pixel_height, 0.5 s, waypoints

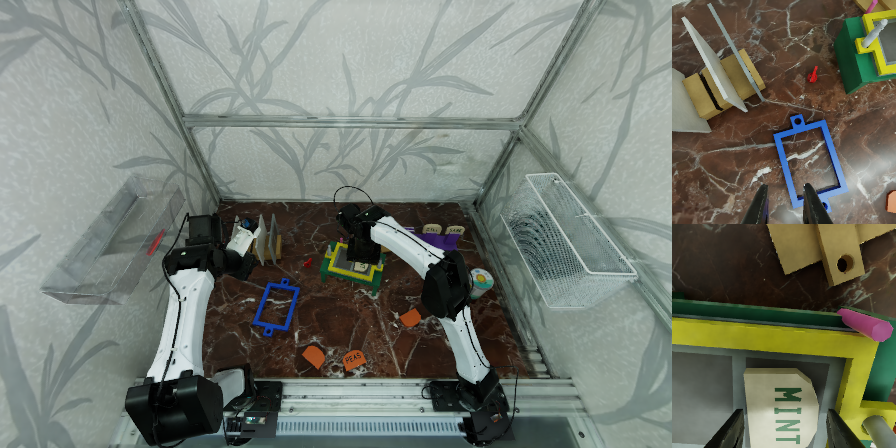R 95 782 488, 4 99 12, 98 -2 -20, 52. L -232 654 405, 25 82 51, 90 0 -44, 22. Camera 886, 1 77 64, 100 -1 0

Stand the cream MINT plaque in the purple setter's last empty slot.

R362262101500500501499 L251262233500500500501
